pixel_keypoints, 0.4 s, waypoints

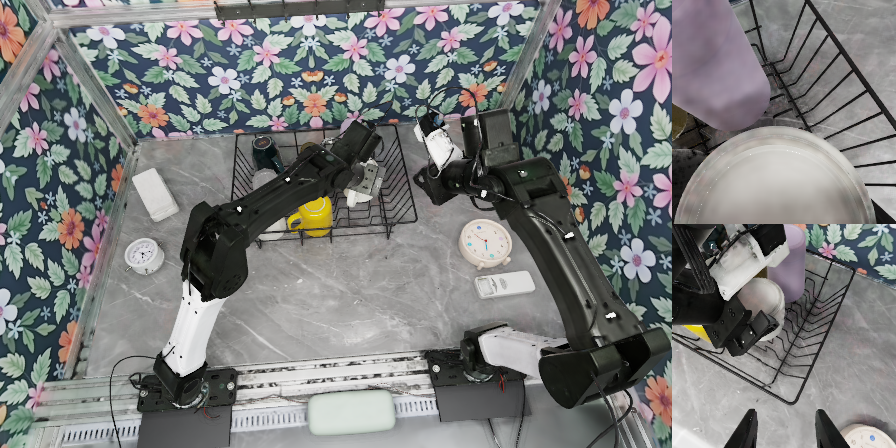R 174 -95 747, -35 -15 93, 85 -48 24, 37. L 57 -118 918, 27 -11 96, 92 33 -22, 86. Camera 885, -2 -53 -85

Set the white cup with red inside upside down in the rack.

R630438510579448509599431509 L511422492537428498511417488
